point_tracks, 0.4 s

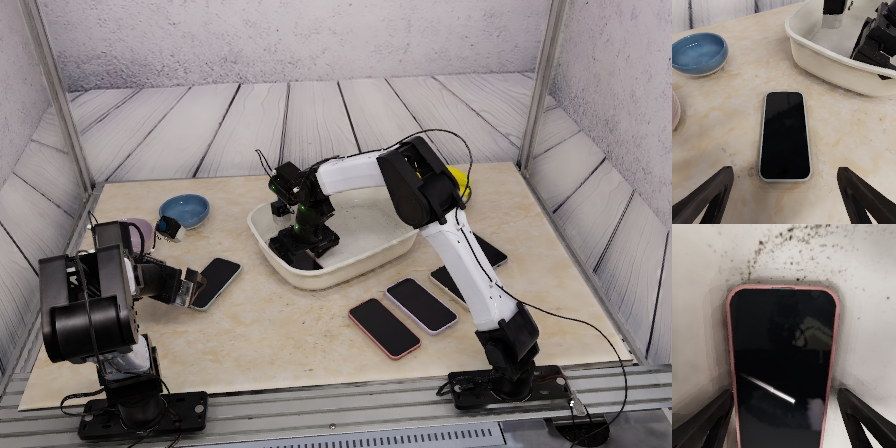R -76 79 1294, -18 68 72, 80 -33 51, 86. L -300 102 1155, 36 2 93, 90 24 -36, 86. Camera 865, -1 -80 -60
0: (308.7, 222.9, 1.208)
1: (280.0, 269.4, 1.267)
2: (320.6, 251.6, 1.321)
10: (139.5, 280.6, 1.043)
11: (203.7, 284.1, 1.136)
12: (159.2, 269.0, 1.174)

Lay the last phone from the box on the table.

0: (308.3, 222.3, 1.208)
1: (288.3, 265.4, 1.277)
2: (313.3, 254.4, 1.310)
10: (139.6, 280.7, 1.043)
11: (203.9, 284.3, 1.135)
12: (159.1, 269.1, 1.174)
